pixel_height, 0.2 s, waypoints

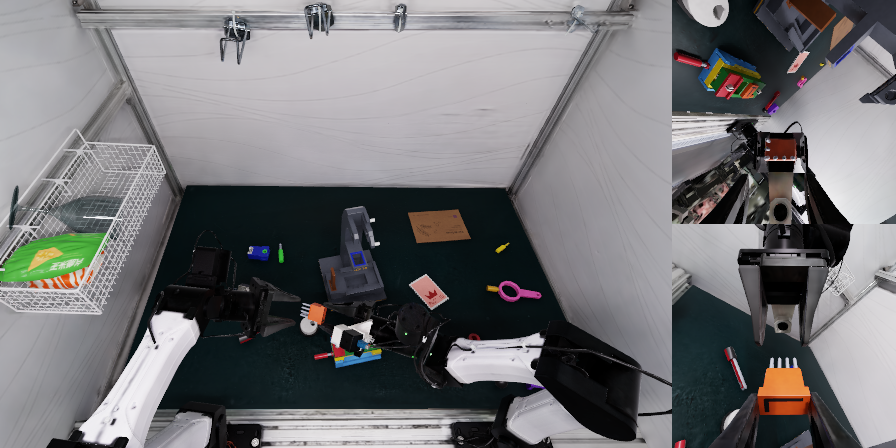R -11 685 321, -94 7 33, 21 -65 73, 37. L -85 667 326, 85 50 17, 23 -65 73, 46. Camera 877, 1 77 64, 100 -1 0

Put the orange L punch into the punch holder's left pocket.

R335318189492503486487 L287309216512507504501
